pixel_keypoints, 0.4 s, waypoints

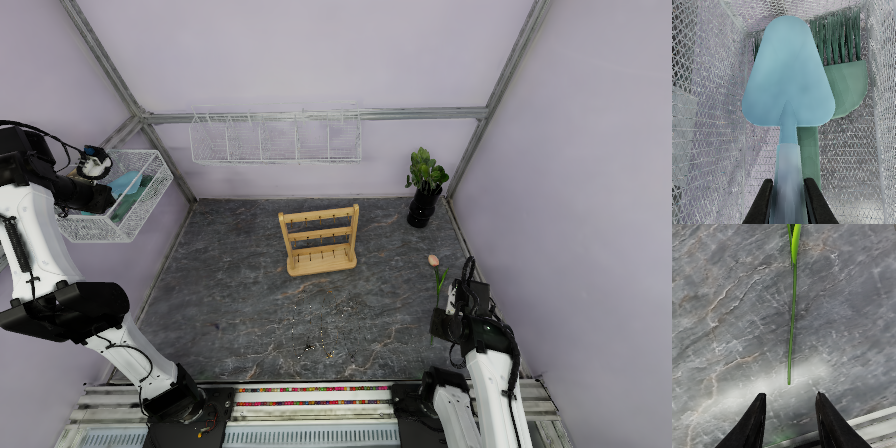R 289 271 662, 12 31 94, 95 25 -20, 40. L -588 -58 628, -24 8 97, 95 20 22, 19. Camera 791, 0 -64 -77

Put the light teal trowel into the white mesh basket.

R623656500595644501621657499 L237455540279467530270465537
